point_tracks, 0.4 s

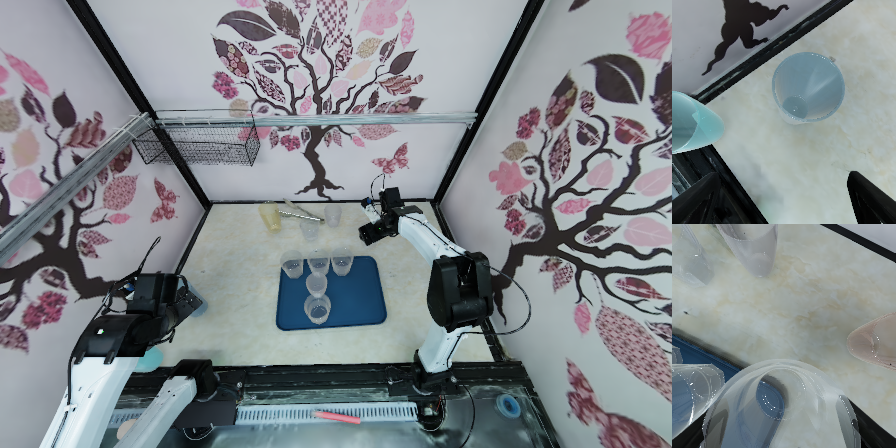R 130 31 830, -27 21 94, 86 -39 33, 82. L -436 238 593, -43 22 87, 62 -63 47, 89. Camera 800, 0 -64 -77
0: (386.6, 225.9, 0.717)
1: (359.7, 238.0, 0.813)
2: (381.8, 226.9, 0.847)
10: (160.2, 320.5, 0.488)
11: (190.7, 297.4, 0.618)
12: (151.1, 331.1, 0.567)

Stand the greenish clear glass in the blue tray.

0: (390.4, 233.9, 0.688)
1: (363.2, 244.8, 0.782)
2: (379.2, 233.9, 0.814)
10: (142.1, 336.0, 0.477)
11: (172.5, 312.1, 0.606)
12: (131.1, 351.5, 0.546)
